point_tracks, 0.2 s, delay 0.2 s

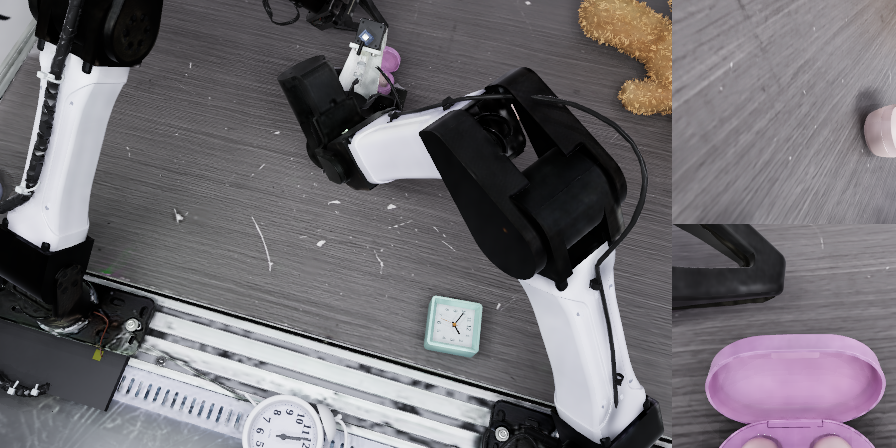R 44 -197 823, 27 -58 77, 95 31 -10, 77. L 60 -282 833, 85 35 40, 35 19 -92, 0. Camera 703, 0 -40 -92
0: (345.4, 121.4, 0.731)
1: (334.7, 74.1, 0.828)
2: (400.2, 93.7, 0.819)
10: (304.8, -17.9, 0.785)
11: (381.2, 24.6, 0.824)
12: (375.3, 26.3, 0.842)

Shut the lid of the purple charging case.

0: (345.5, 126.7, 0.743)
1: (337.6, 81.5, 0.841)
2: (396.7, 97.9, 0.831)
10: (304.9, -17.8, 0.785)
11: (381.3, 24.6, 0.823)
12: (375.3, 26.4, 0.842)
